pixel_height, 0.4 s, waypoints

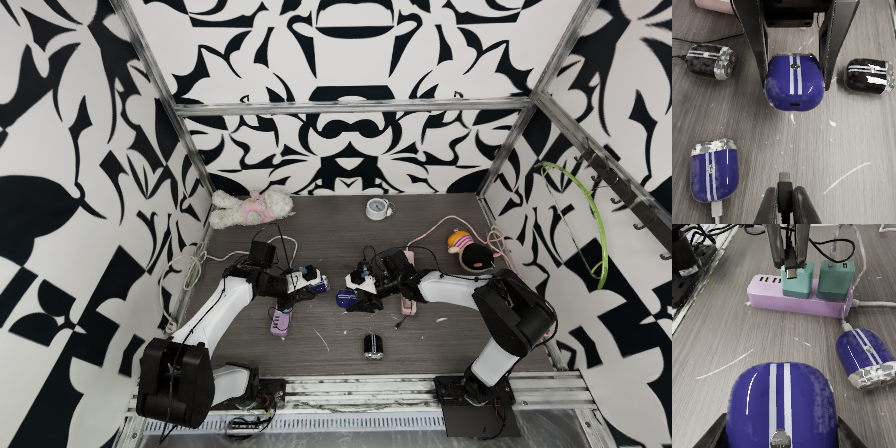R 39 807 353, -87 47 -12, -11 4 99, 57. L -78 765 348, 74 66 10, 15 -1 -99, 8. Camera 901, 0 78 62, 100 0 0

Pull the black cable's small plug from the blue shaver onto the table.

R352310099491560486483 L310295135500500501492
